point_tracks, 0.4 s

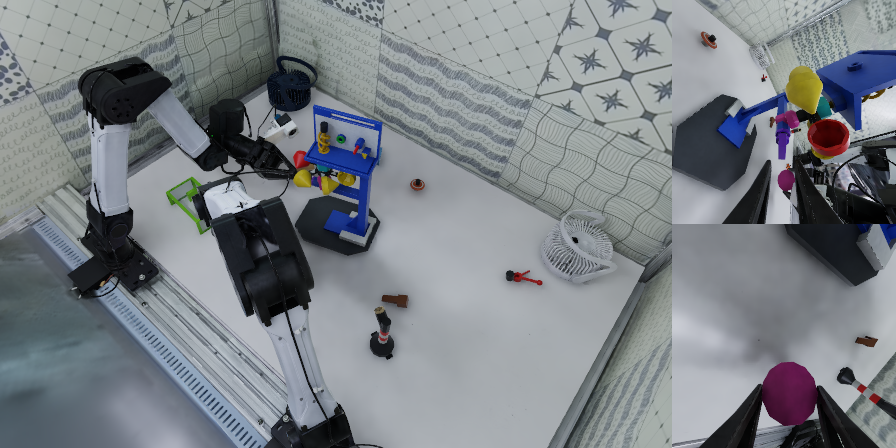R -105 106 931, 47 56 68, 88 -26 -40, 50. L -97 -113 1008, 86 43 -27, -17 -26 -95, 23. Camera 856, 0 -62 -79
0: (248.9, 244.8, 0.849)
1: (270.3, 279.6, 0.945)
2: (299.0, 272.3, 0.917)
10: (248.0, 151.4, 1.040)
11: (289.5, 168.9, 0.987)
12: (294.6, 176.1, 1.028)

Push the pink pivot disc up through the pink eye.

0: (244.8, 243.2, 0.850)
1: (277.6, 275.3, 0.936)
2: (289.0, 271.9, 0.923)
10: (248.1, 151.4, 1.040)
11: (289.6, 168.9, 0.987)
12: (294.6, 176.1, 1.028)
